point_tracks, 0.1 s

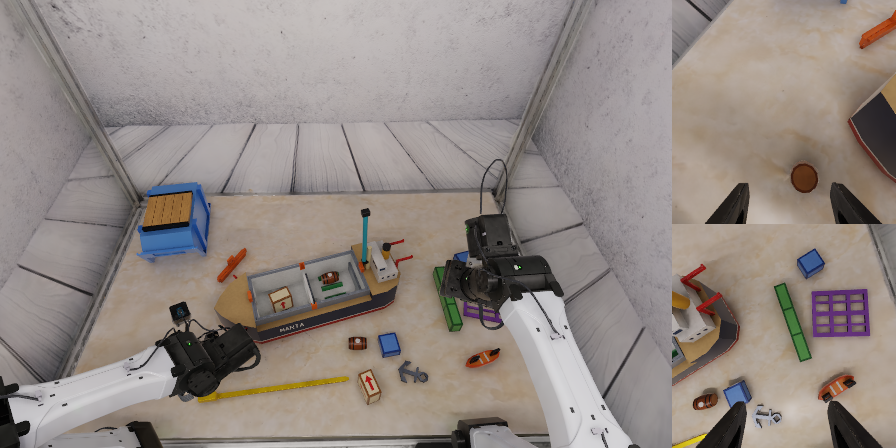R 253 122 749, 7 21 98, 96 24 -12, 61. L -301 265 802, -43 4 90, 86 -29 42, 55. Camera 865, -1 -66 -75
0: (483.5, 283.0, 0.632)
1: (444.4, 281.0, 0.754)
2: (485.5, 291.7, 0.744)
10: (198.8, 366.9, 0.694)
11: (210.5, 342.2, 0.818)
12: (174.3, 357.5, 0.786)

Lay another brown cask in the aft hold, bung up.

0: (497.5, 287.3, 0.639)
1: (457.0, 281.3, 0.763)
2: (498.5, 292.6, 0.752)
10: (202.5, 379.8, 0.696)
11: (212.3, 345.2, 0.818)
12: (174.9, 362.8, 0.786)
